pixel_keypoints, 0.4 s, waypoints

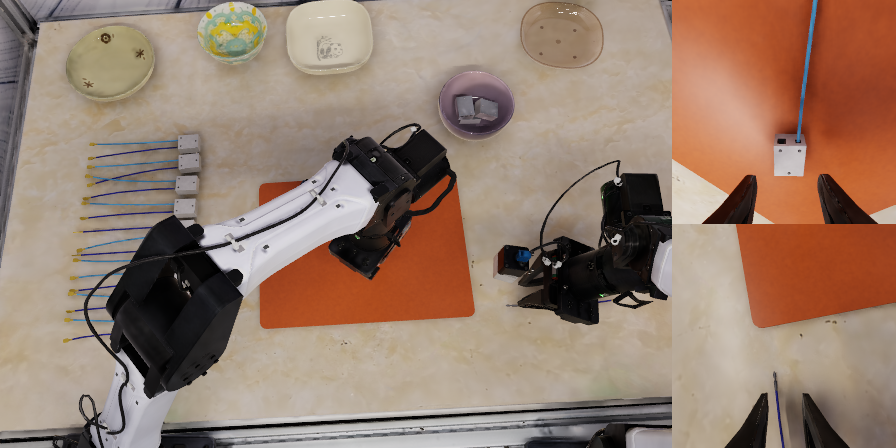R 266 95 828, -47 29 83, 13 -91 39, 27. L 48 40 849, 4 36 93, 59 -76 27, 42. Camera 853, -4 -37 -93

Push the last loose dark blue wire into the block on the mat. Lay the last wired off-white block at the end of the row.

R778583498701632494699588491 L534499503547520503520574500
